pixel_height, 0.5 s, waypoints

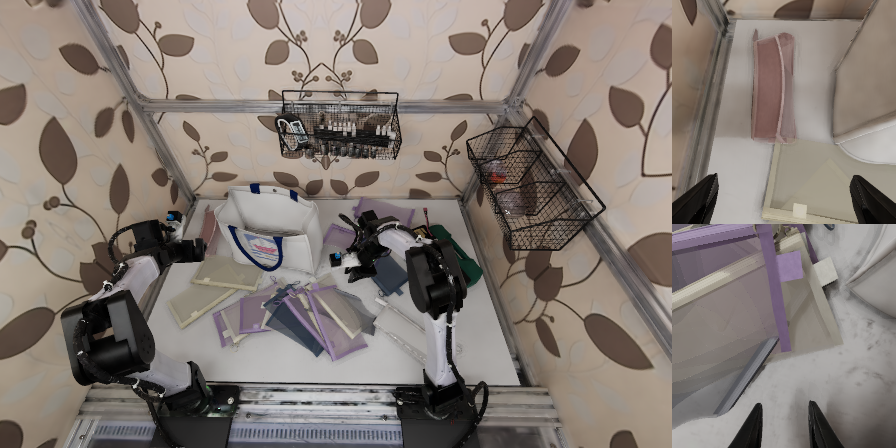R 38 845 471, -48 87 -14, -24 2 97, 31. L -466 754 526, -1 72 70, 100 0 1, 93. Camera 896, -1 78 63, 100 1 0

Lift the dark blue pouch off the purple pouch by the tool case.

R346279032503486493499 L189247143500500500501
